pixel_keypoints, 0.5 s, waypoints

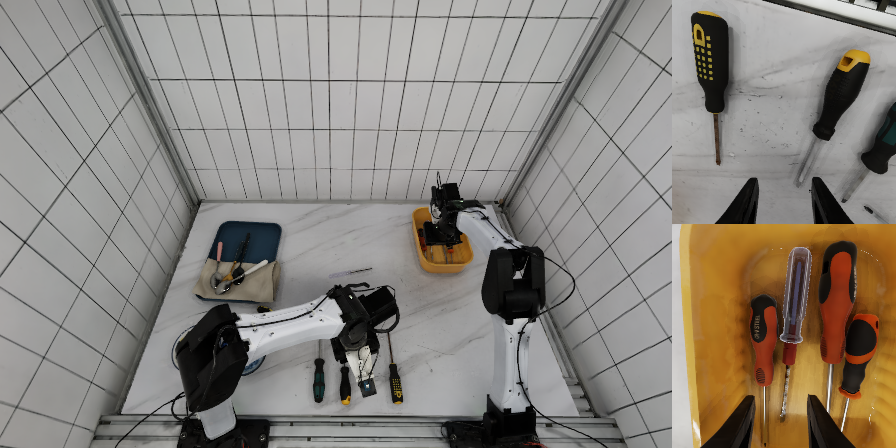R 310 54 1048, -3 35 94, 100 -1 3, 38. L 51 311 794, 13 63 76, -96 27 -6, 39. Camera 891, 0 -65 -76

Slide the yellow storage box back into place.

R607507489588522493602522492 L488642526484673530507652539
